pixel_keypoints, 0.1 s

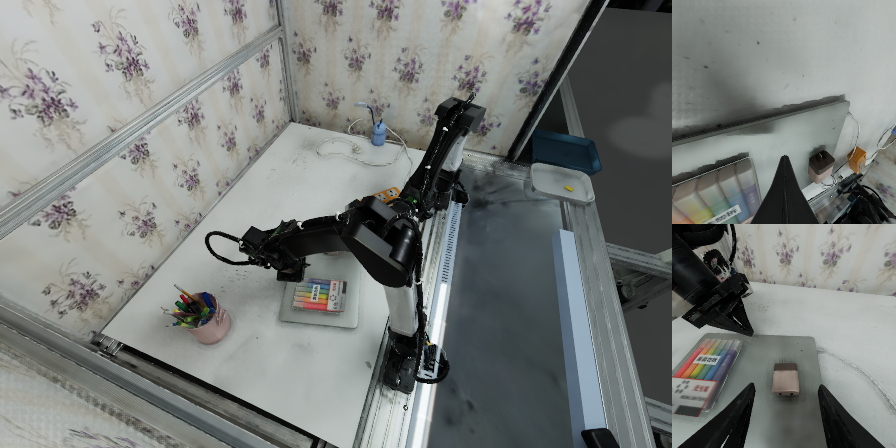R 23 31 849, -92 21 33, 5 -77 63, 65. L -112 116 831, 5 21 98, 8 -97 21, 0. Camera 770, 0 -64 -77

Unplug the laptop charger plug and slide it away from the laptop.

R547503500507531504508501497
